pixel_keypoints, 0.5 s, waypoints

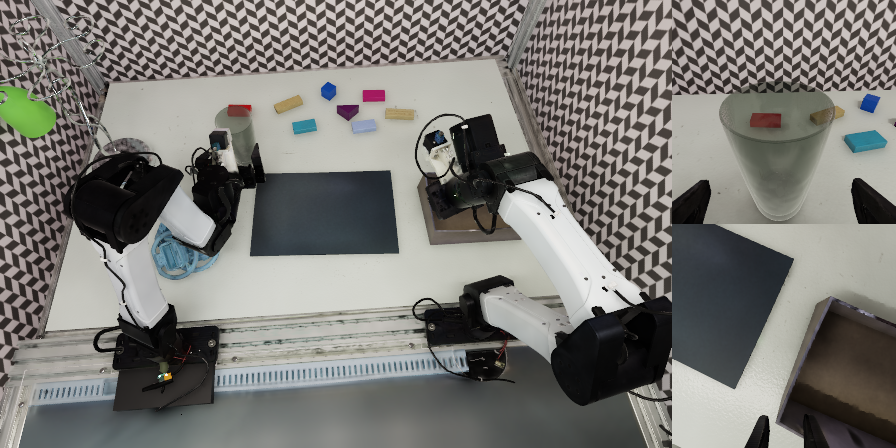R 198 -49 798, -18 6 98, 90 -39 19, 20. L -225 -166 922, 0 -81 58, 100 -1 -2, 93. Camera 836, -2 -46 -89

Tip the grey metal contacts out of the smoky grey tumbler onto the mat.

R632448500592469499611455501 L396425544428369541380368541
